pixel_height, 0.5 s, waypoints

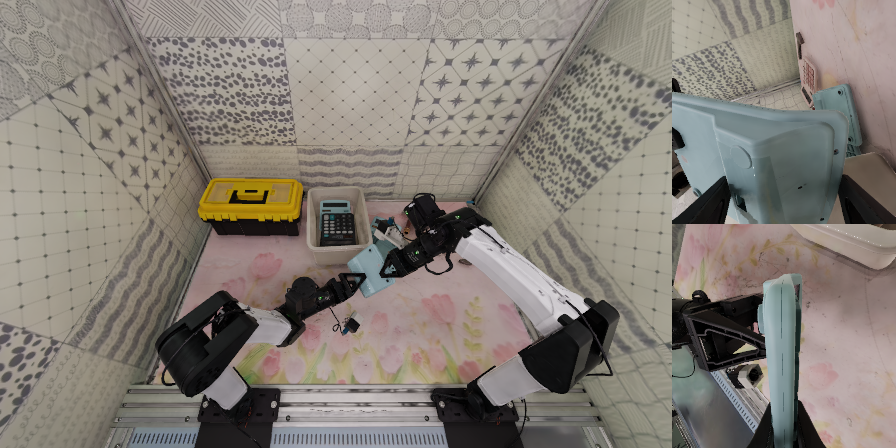R 135 586 314, -56 83 -4, 69 49 53, 14. L 64 660 325, 86 12 50, -25 95 20, 77. Camera 799, 0 77 63, 100 0 0

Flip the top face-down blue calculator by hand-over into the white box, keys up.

R386272213501500501486 L357281139499501501514
